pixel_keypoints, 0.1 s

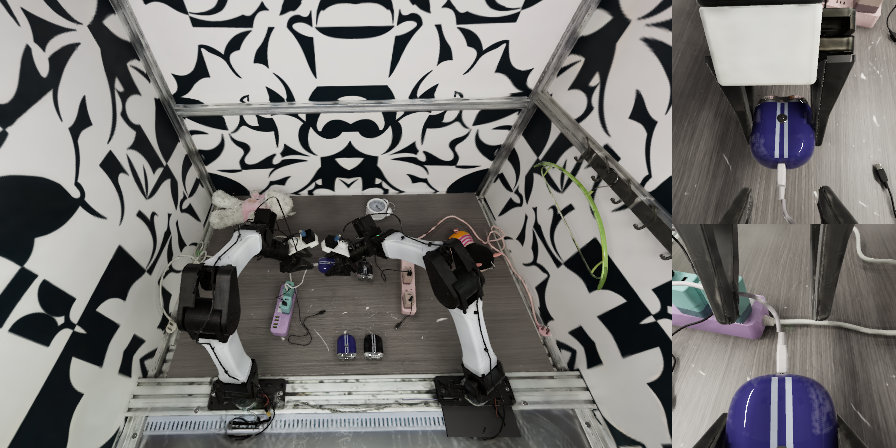R -27 138 945, -85 44 30, -14 -73 67, 57. L -87 116 903, 75 34 57, 16 75 -64, 38. Camera 901, 0 -62 -78

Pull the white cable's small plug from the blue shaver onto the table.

R523534481491566486489543472 L441537500475562504473543497
